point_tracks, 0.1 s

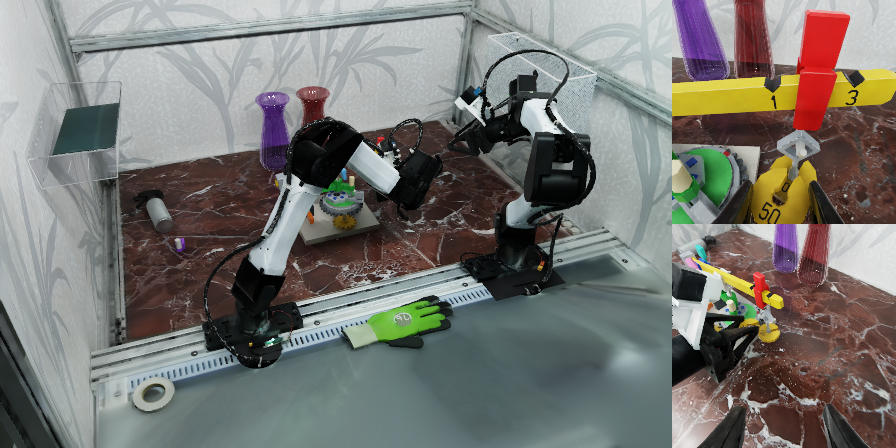R 293 -202 1342, -76 16 63, 48 -52 70, 51. L 116 -122 1419, -32 -33 89, 94 -25 25, 38. Camera 861, 0 -80 -60
0: (503.2, 128.2, 1.266)
1: (451.5, 147.5, 1.317)
2: (461.1, 135.3, 1.367)
10: (400.7, 189.1, 1.313)
11: (391.0, 173.9, 1.426)
12: (370.6, 179.1, 1.412)

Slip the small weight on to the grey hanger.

0: (503.2, 128.2, 1.266)
1: (451.5, 147.6, 1.317)
2: (461.2, 135.2, 1.368)
10: (400.4, 190.5, 1.328)
11: (382.7, 177.5, 1.437)
12: (375.7, 179.0, 1.431)
